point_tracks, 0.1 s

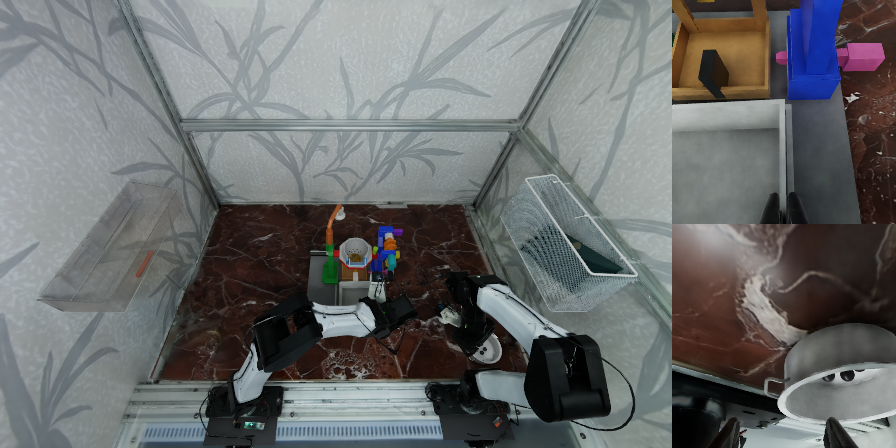R 391 351 786, 26 82 51, 79 -49 37, 49. L 118 245 889, 2 -10 100, 100 3 -1, 3. Camera 894, 0 -64 -77
0: (472.7, 320.1, 0.724)
1: (465.4, 355.0, 0.773)
2: (480.1, 339.1, 0.799)
10: (377.5, 316.0, 0.770)
11: (376.1, 300.1, 0.889)
12: (369.0, 299.8, 0.889)

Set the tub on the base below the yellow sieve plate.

0: (472.6, 320.1, 0.724)
1: (465.3, 355.0, 0.773)
2: (480.1, 339.1, 0.799)
10: (378.0, 317.2, 0.776)
11: (374.4, 301.3, 0.896)
12: (368.3, 301.0, 0.896)
